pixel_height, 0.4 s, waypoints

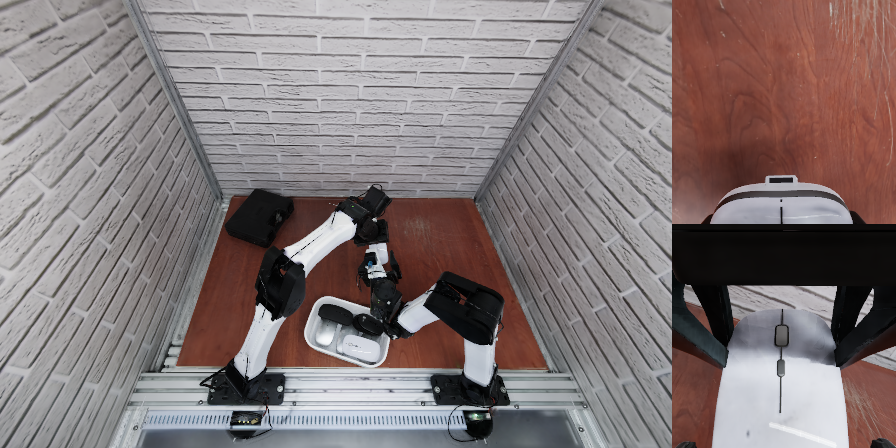R 158 745 469, 9 3 100, 92 -39 -7, 77. L 148 717 518, 39 86 31, 92 -39 -8, 55. Camera 882, 2 78 63, 100 -2 0

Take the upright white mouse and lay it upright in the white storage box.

R379270146494500500501 L376239166500500500486
